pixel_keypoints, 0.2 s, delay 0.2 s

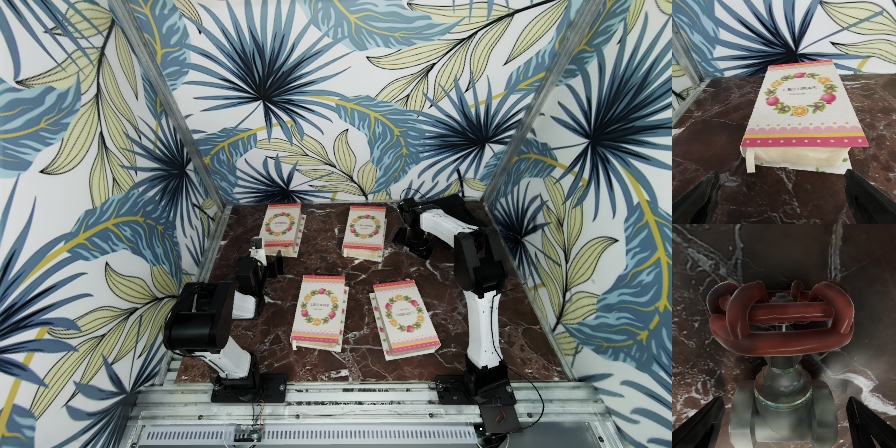R 280 101 1024, 13 52 85, 82 43 -39, 92. L -243 103 950, -2 -52 86, 100 -1 2, 93. Camera 879, -3 -64 -77

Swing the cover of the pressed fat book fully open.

R581504447561518455593542448 L422580500446544500414545500
